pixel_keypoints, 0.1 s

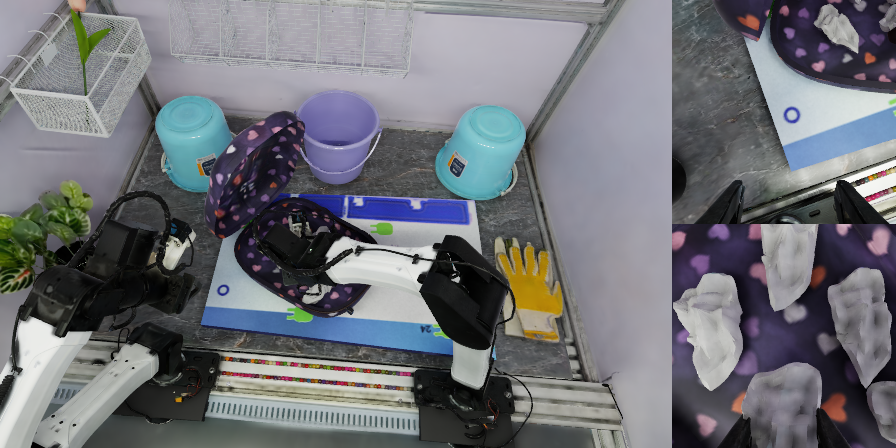R -72 90 878, -14 6 99, 98 -15 15, 38. L -288 108 730, 19 7 98, 91 36 -20, 57. Camera 865, 2 -53 -85

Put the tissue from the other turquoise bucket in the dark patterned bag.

R472565514459561514481556511 L304594500366598499330573501
